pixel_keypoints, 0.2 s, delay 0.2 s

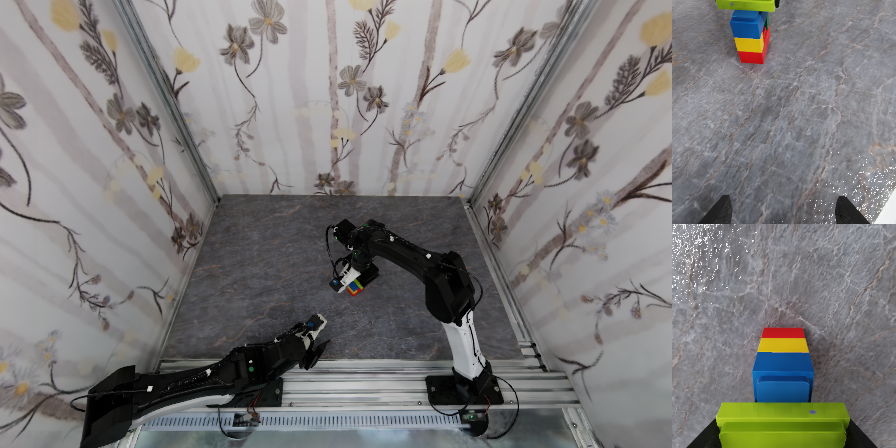R 77 181 917, -1 63 77, -63 -60 49, 62. L -49 330 813, 59 -11 80, 70 56 -44, 60. Camera 899, 1 -63 -77

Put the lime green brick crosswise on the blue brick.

R526554504531592507516573499 L455695500494683497474649502
